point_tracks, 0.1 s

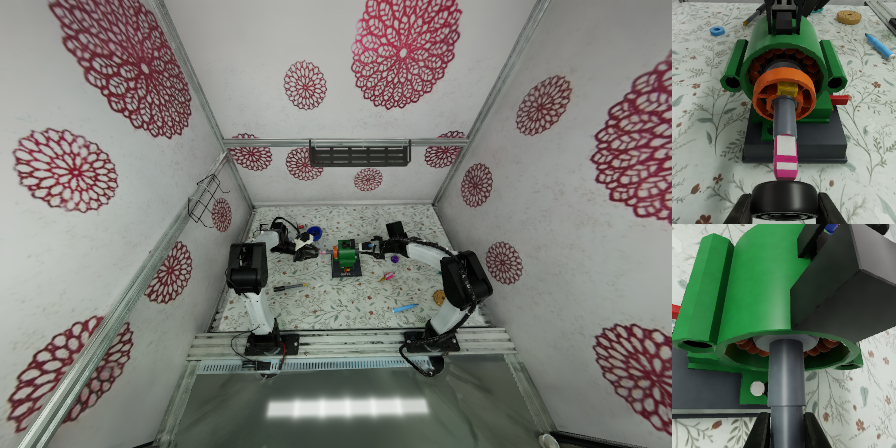R 127 122 909, -78 21 59, -6 -96 27, 18. L -100 130 900, 91 23 34, 5 76 -65, 37. Camera 878, 0 -65 -76
0: (387.6, 246.5, 0.838)
1: (363.8, 254.3, 0.904)
2: (363.1, 246.2, 0.914)
10: (288.1, 247.5, 0.859)
11: (314.0, 257.7, 0.882)
12: (314.3, 247.2, 0.918)

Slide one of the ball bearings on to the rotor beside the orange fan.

0: (387.6, 246.6, 0.838)
1: (363.7, 252.4, 0.907)
2: (363.3, 248.1, 0.912)
10: (290.1, 247.7, 0.860)
11: (315.9, 254.3, 0.896)
12: (315.9, 250.6, 0.909)
